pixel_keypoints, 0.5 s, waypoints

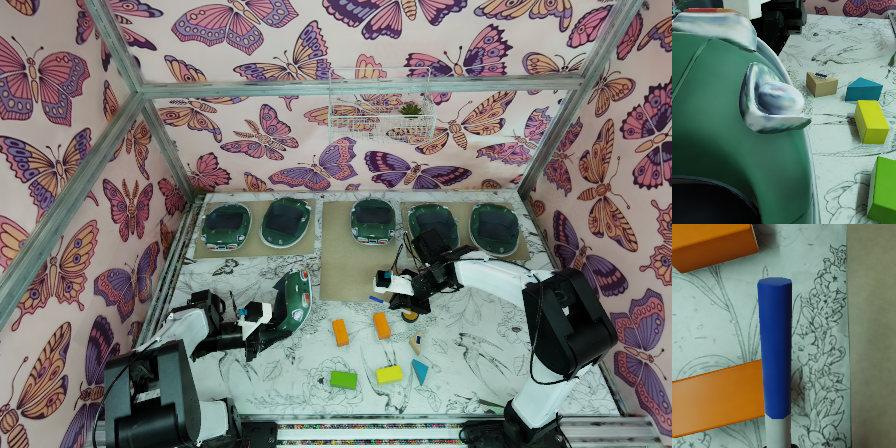R 145 206 886, -58 55 60, 0 -73 68, 7. L -112 235 778, 95 -3 30, 22 75 -62, 21. Camera 883, -2 -63 -77

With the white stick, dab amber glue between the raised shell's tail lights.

R592584492555620494554609488 L394666499450662507450650491
